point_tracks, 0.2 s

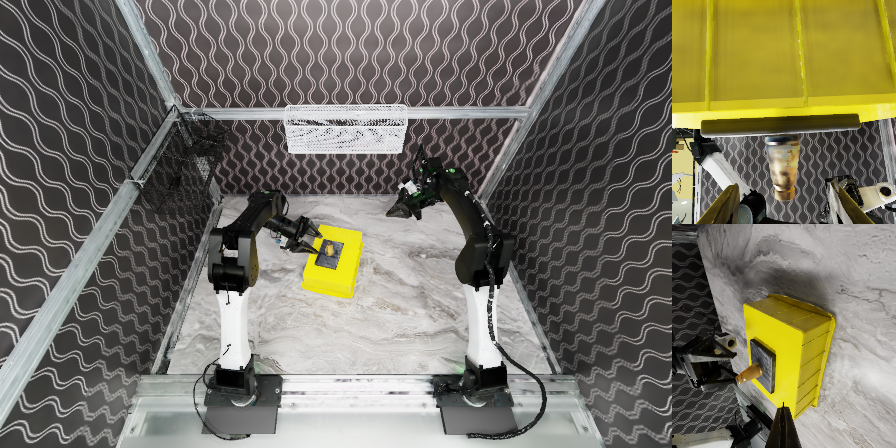R 178 -35 927, -72 35 60, 67 55 49, 0. L -65 63 921, 81 46 36, 19 -79 58, 59. Camera 889, 0 -63 -78
0: (422.4, 198.9, 0.856)
1: (387.8, 211.8, 0.922)
2: (391.3, 215.3, 0.932)
10: (284.3, 226.6, 0.878)
11: (319.0, 233.4, 0.944)
12: (313.6, 253.3, 0.898)

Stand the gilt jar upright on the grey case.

0: (422.4, 199.0, 0.855)
1: (387.8, 211.8, 0.922)
2: (391.3, 215.3, 0.932)
10: (275.6, 214.8, 0.830)
11: (313.2, 221.0, 0.896)
12: (308.0, 242.0, 0.850)
